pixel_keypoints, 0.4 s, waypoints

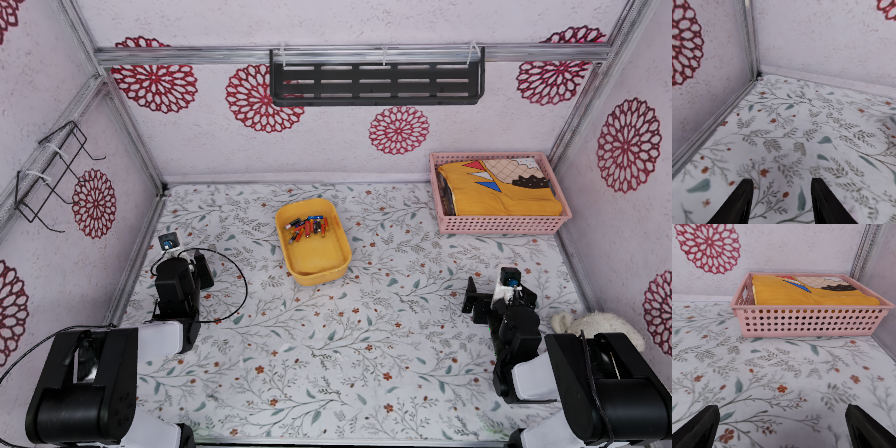R 347 133 885, 11 -61 78, 99 4 -11, 88. L -341 79 921, -27 -49 83, 95 -27 15, 42. Camera 882, -3 -63 -78

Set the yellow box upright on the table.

L415529541432511551411521561
